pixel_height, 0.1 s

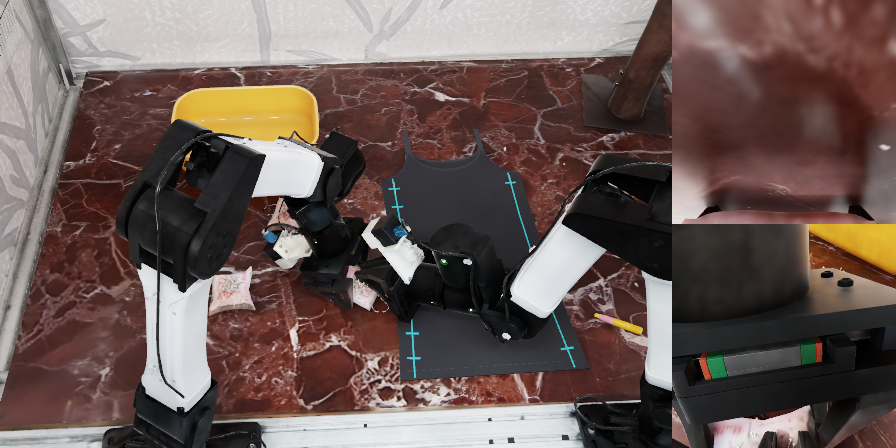R 47 849 562, -79 41 46, 50 0 86, 13. L 26 869 557, 35 93 -14, 35 1 94, 63. Camera 883, 0 79 61, 100 0 0

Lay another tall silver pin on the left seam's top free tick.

R366273034500500500487 L352283015500500500479
